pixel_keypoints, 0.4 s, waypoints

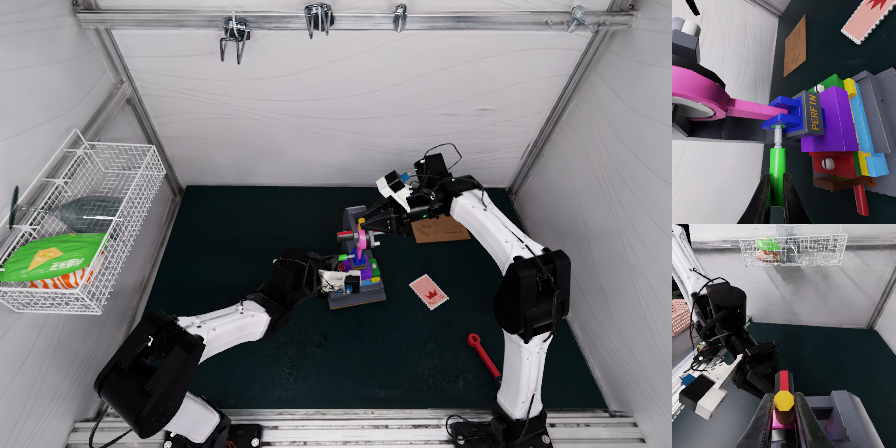R 65 -5 781, -96 26 2, -19 -75 64, 15. L -3 91 859, 57 -33 75, 7 93 36, 12. Camera 877, 1 -64 -77

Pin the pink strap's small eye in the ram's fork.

R581476500531504503527490497 L471588502501561500501548503
